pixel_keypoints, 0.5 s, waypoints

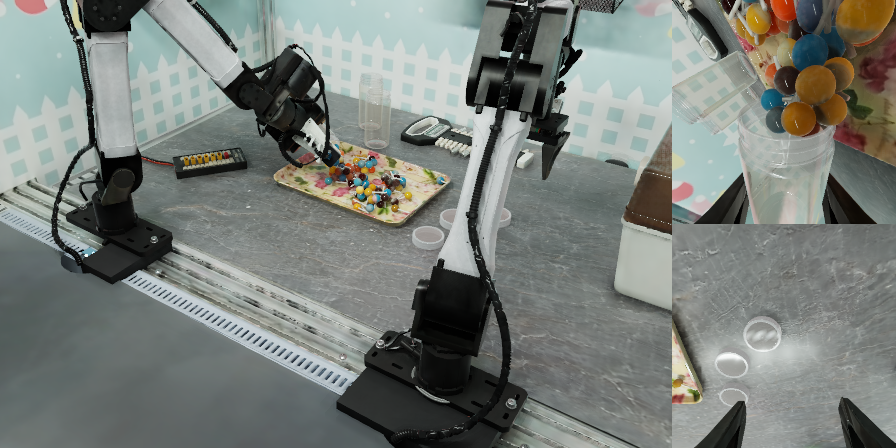R 309 -98 1068, -1 86 51, 82 30 -48, 68. L -52 -187 1278, 32 8 94, -68 72 17, 52. Camera 629, 0 -84 -55

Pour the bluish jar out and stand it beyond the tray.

R699292486659386491714407490 L448327500456359502478329504
